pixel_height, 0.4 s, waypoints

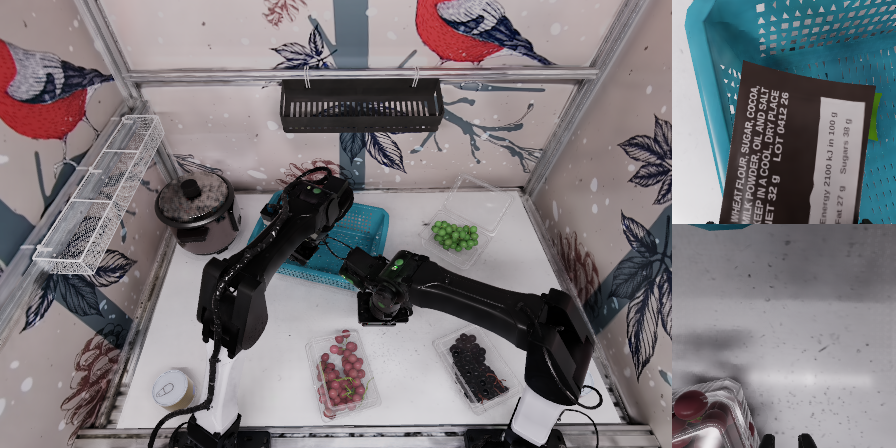R 85 767 358, -5 98 17, 100 5 2, 9. L -98 722 524, -35 89 29, 46 -11 88, 58. Camera 885, -1 77 64, 100 1 0

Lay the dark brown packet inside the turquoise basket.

R420287126503523507508 L340238160512517501496
